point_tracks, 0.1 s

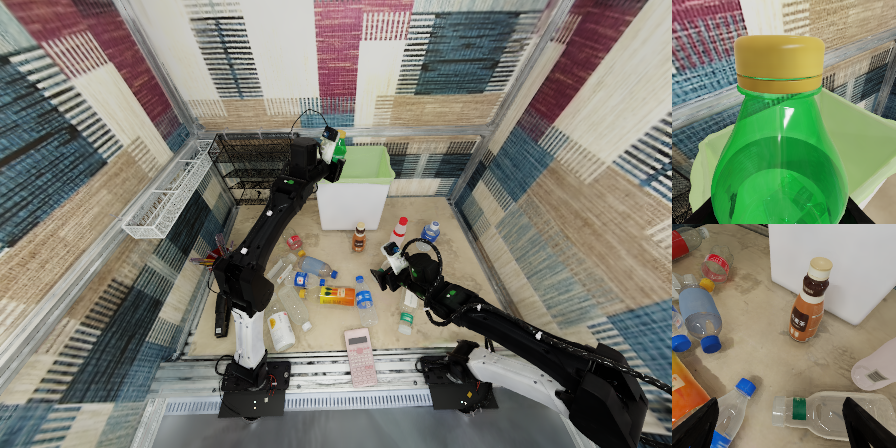R 161 137 706, -48 -22 85, 80 -50 32, 89. L -3 -217 688, 47 -53 71, 85 48 -20, 61. Camera 795, -1 -62 -78
0: (411.5, 280.3, 0.604)
1: (371.5, 273.7, 0.688)
2: (395.1, 255.6, 0.724)
10: (315.6, 171.2, 0.603)
11: (345.7, 163.5, 0.679)
12: (324.7, 153.2, 0.696)

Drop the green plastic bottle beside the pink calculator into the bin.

0: (411.5, 280.3, 0.604)
1: (371.5, 273.8, 0.688)
2: (395.2, 255.6, 0.724)
10: (316.4, 164.1, 0.609)
11: (345.5, 150.1, 0.672)
12: (325.7, 142.7, 0.689)
